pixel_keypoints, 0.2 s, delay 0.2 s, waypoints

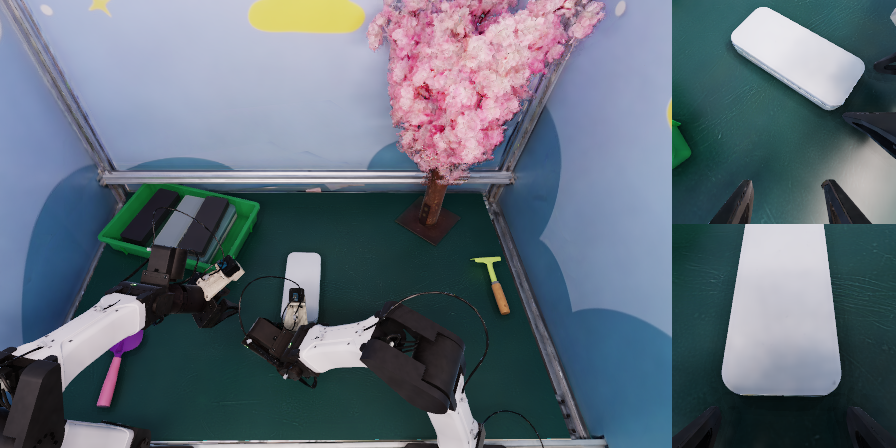R -86 245 919, -1 -8 100, 100 3 1, 92. L -237 172 878, 53 18 83, 59 62 -51, 51. Camera 891, 2 -65 -76

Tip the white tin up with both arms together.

R456684520438654518484655517 L350612500401630502389600498
